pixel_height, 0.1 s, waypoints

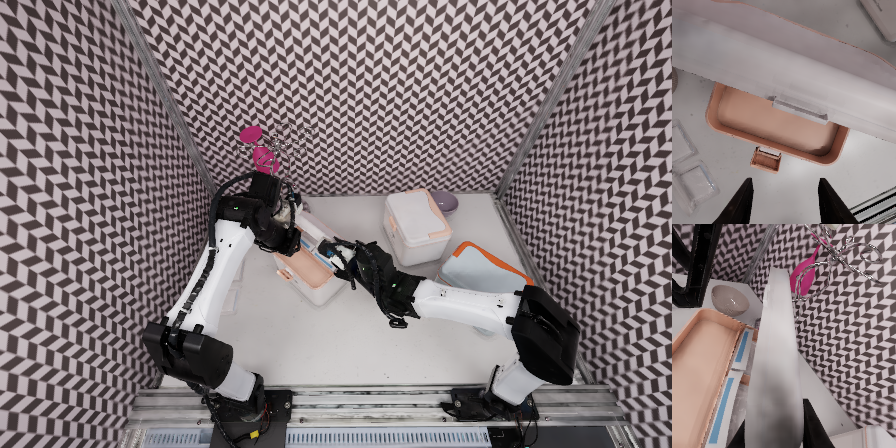R -24 641 446, -56 24 79, 57 -58 58, 24. L -143 622 436, 21 92 33, 90 -6 -42, 46. Camera 878, -3 78 63, 100 3 0

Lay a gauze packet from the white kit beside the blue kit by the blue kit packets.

R343239245477500521494 L290247247497468500501
